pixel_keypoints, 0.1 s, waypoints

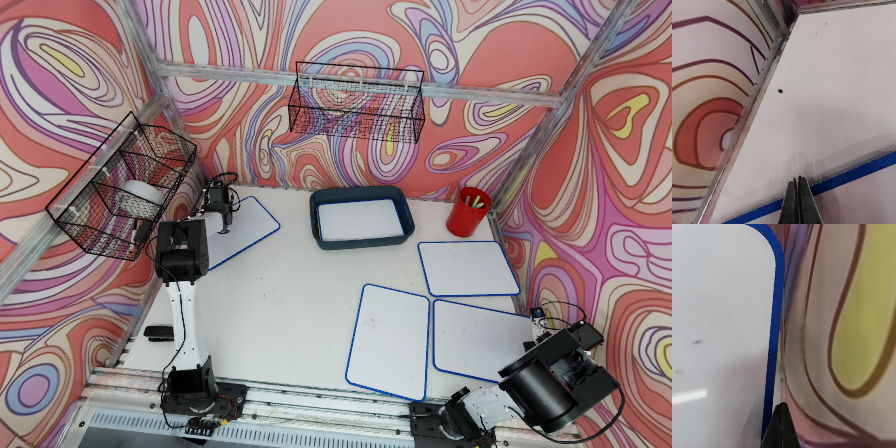R 574 360 842, 43 35 83, 90 -20 -38, 0. L -449 -39 1121, -52 -10 85, 85 2 52, 0. Camera 881, 3 -63 -78

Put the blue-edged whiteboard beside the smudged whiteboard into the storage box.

R713694507703695506711694505 L387491500385488502379488503
